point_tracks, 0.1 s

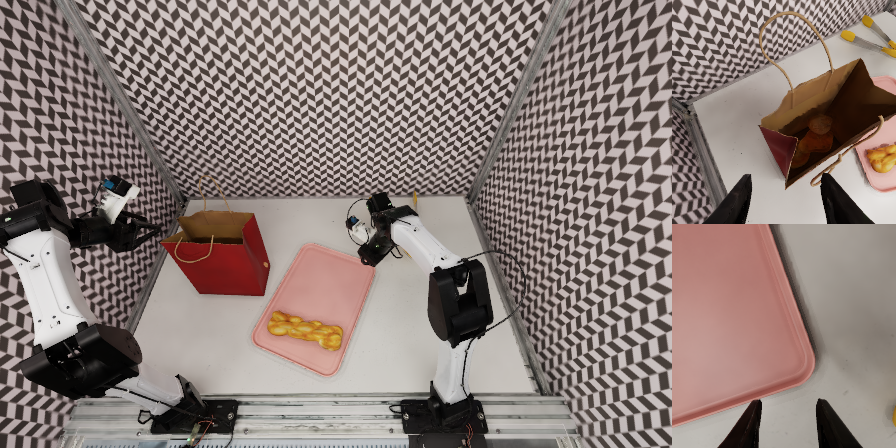R 100 100 917, -21 46 86, 67 -57 47, 42. L -438 2 707, 42 -12 90, 84 41 -34, 49. Camera 878, -2 -63 -78
0: (382.9, 240.6, 0.813)
1: (362.6, 263.6, 0.902)
2: (375.3, 250.7, 0.931)
10: (88.3, 232.2, 0.600)
11: (157.3, 231.0, 0.696)
12: (138.6, 218.8, 0.719)

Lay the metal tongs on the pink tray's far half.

0: (391.2, 233.1, 0.840)
1: (369.3, 253.6, 0.932)
2: (382.3, 242.2, 0.959)
10: (88.3, 232.2, 0.600)
11: (157.5, 231.1, 0.696)
12: (138.5, 218.8, 0.720)
